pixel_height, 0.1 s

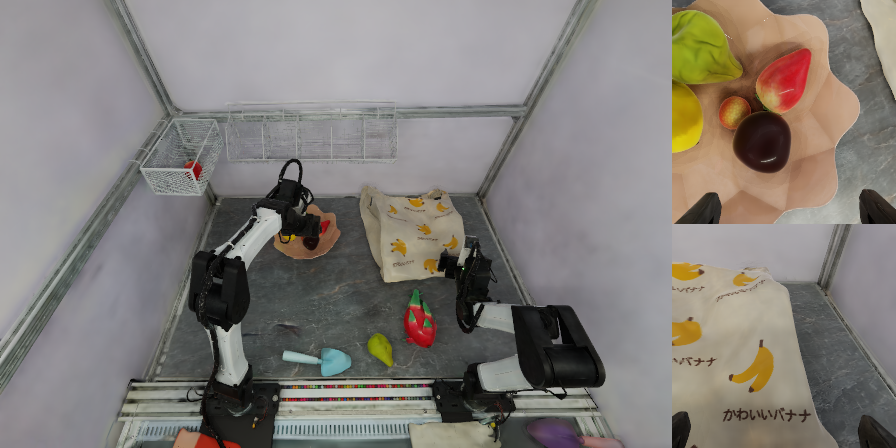R 395 765 500, 26 31 91, 96 -11 -24, 96. L -99 732 579, 28 86 43, 96 -20 -21, 78. Camera 882, -1 77 64, 100 1 0

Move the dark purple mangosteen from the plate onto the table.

R462254118500500500500 L305232133495502500499
